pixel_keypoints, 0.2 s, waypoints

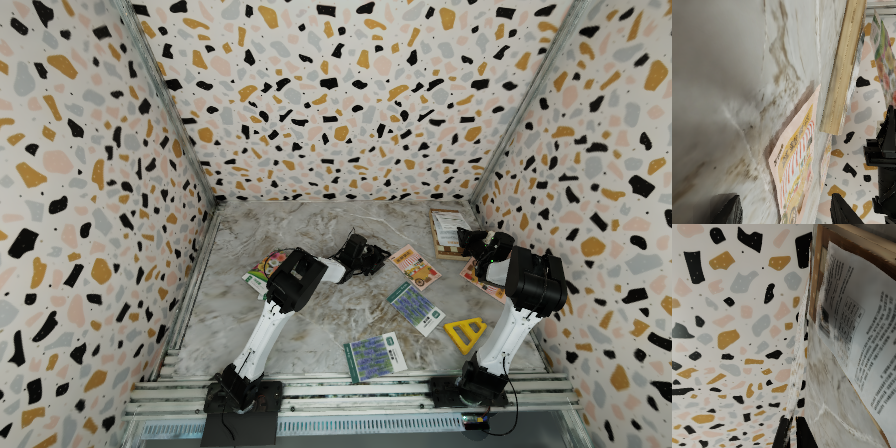R 458 23 1026, -23 -58 78, -5 81 58, 5. L 181 129 1034, 81 -1 58, 39 -73 -55, 48. Camera 902, 2 -64 -76

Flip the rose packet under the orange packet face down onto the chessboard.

R641547516620516524619520516 L525558514555544508544564514
